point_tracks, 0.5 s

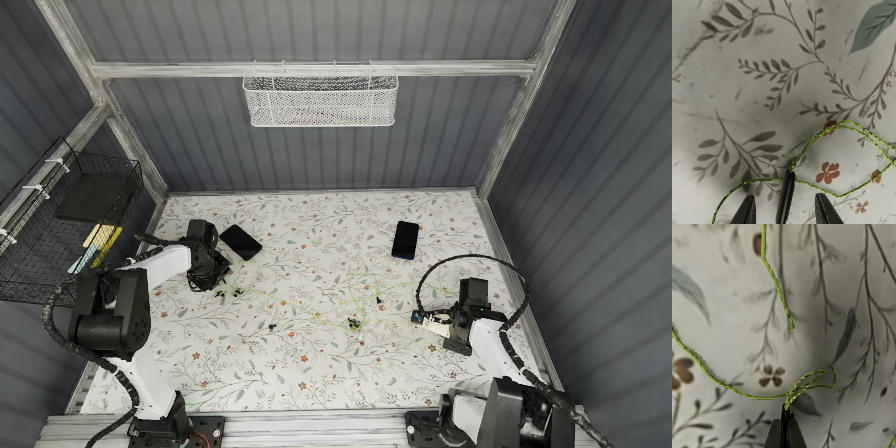R 301 284 872, 8 38 92, 32 -88 34, 4. L -339 157 988, 3 37 93, 63 -73 27, 33. Camera 882, -1 -64 -77
0: (464.9, 329.2, 0.761)
1: (451.1, 338.1, 0.868)
2: (453.0, 329.0, 0.876)
10: (204.5, 266.9, 0.876)
11: (227.0, 270.5, 0.995)
12: (213.8, 284.4, 0.980)

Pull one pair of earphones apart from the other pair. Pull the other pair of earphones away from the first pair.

0: (464.9, 329.6, 0.761)
1: (451.3, 338.0, 0.868)
2: (452.8, 330.3, 0.875)
10: (204.5, 267.2, 0.877)
11: (226.9, 270.9, 0.995)
12: (213.6, 285.0, 0.980)
